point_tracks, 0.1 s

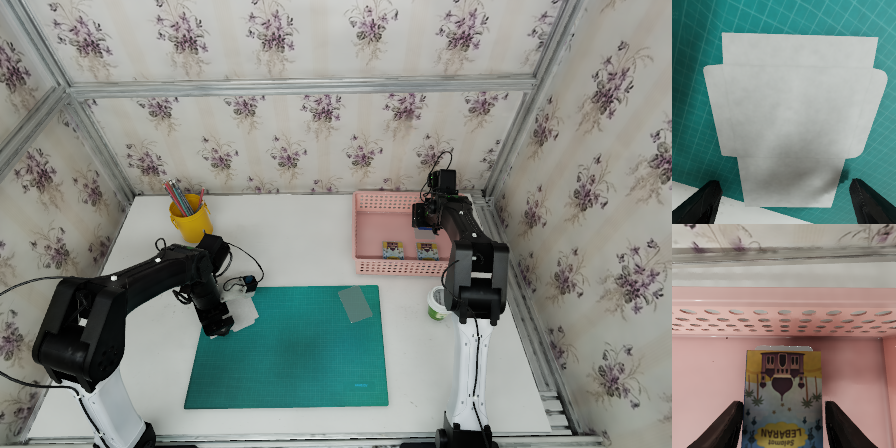R 265 -16 1096, 2 9 100, 100 3 -2, 56. L -292 229 930, 1 65 76, 49 66 -57, 86. Camera 881, 0 -64 -76
0: (437.3, 213.7, 0.976)
1: (413.9, 218.1, 1.097)
2: (440.1, 219.0, 1.095)
10: (204.1, 292.1, 0.838)
11: (224.6, 334.7, 0.899)
12: (211.2, 300.0, 0.960)

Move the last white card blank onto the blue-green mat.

0: (435.3, 218.7, 0.996)
1: (413.2, 223.8, 1.115)
2: (437.7, 224.6, 1.114)
10: (204.3, 294.6, 0.841)
11: (224.2, 337.4, 0.901)
12: (211.3, 302.4, 0.962)
